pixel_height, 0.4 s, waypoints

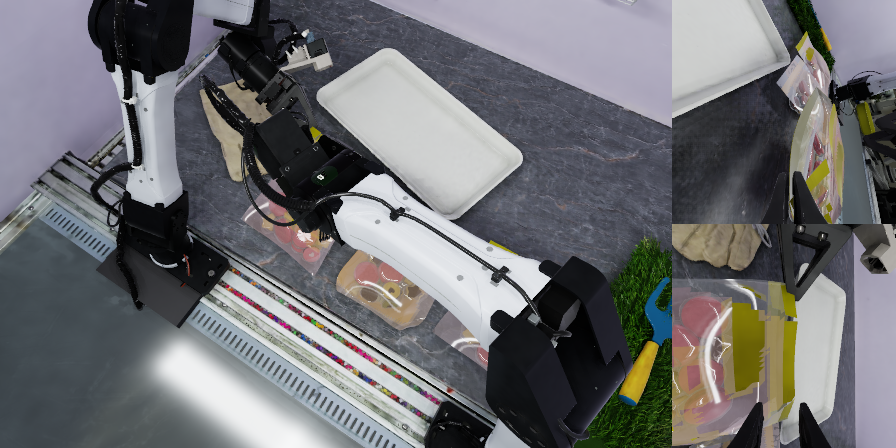R 1 558 364, 13 70 70, 50 -66 56, 27. L -37 608 482, 72 39 -58, -9 -77 -63, 4. Camera 712, 1 90 43, 100 -1 0

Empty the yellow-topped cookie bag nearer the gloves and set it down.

R330162154500499501499 L310125104498502501496
